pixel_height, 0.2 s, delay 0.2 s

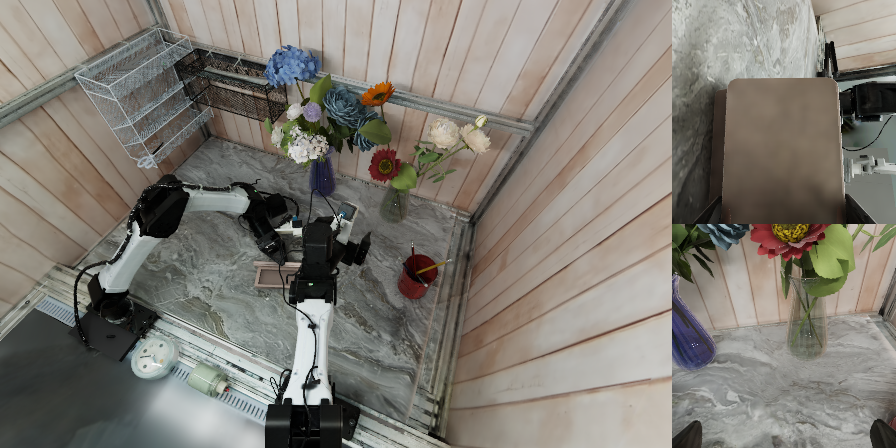R 40 618 428, 44 33 84, 88 6 -48, 94. L -154 808 431, 54 32 -78, -1 -92 -38, 64. Camera 860, 1 82 58, 100 -1 0

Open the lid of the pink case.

R350228242 L283263052499500500491
